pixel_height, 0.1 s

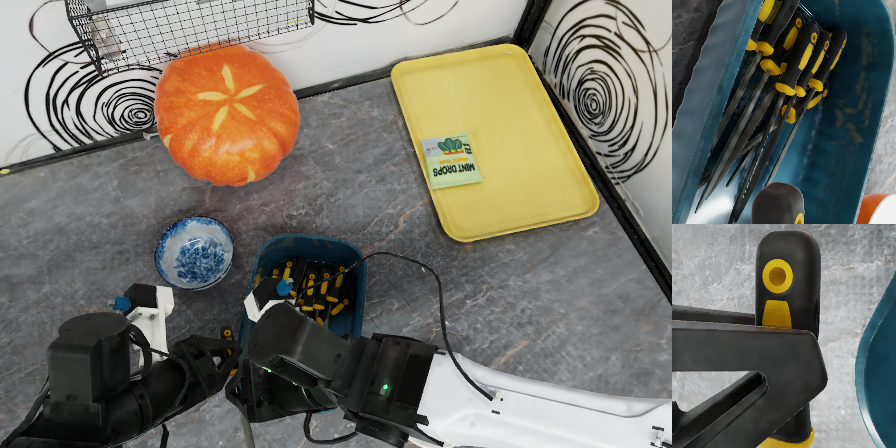R -111 622 80, -71 70 1, 69 69 22, 20. L -134 625 121, 54 68 50, 68 -70 22, 14. Camera 754, 0 90 43, 100 0 0

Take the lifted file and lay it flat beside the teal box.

R249388140501500500502 L228354129500500500486
